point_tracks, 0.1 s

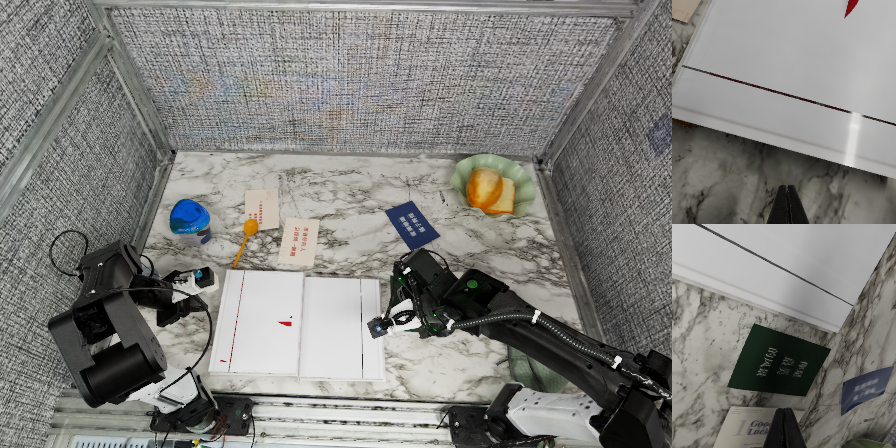R 154 177 840, -17 25 95, -36 -91 18, 0. L -296 182 894, 56 37 74, 25 78 -58, 0. Camera 933, 0 -56 -83
0: (433.5, 305.8, 0.726)
1: (412.3, 314.1, 0.838)
2: (408.5, 304.9, 0.842)
10: (152.6, 293.6, 0.805)
11: (201.6, 311.0, 0.888)
12: (201.1, 302.9, 0.900)

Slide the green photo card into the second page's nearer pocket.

0: (439.5, 309.8, 0.729)
1: (420.4, 318.9, 0.841)
2: (416.3, 309.7, 0.845)
10: (152.2, 294.8, 0.800)
11: (201.7, 312.9, 0.882)
12: (201.3, 304.7, 0.893)
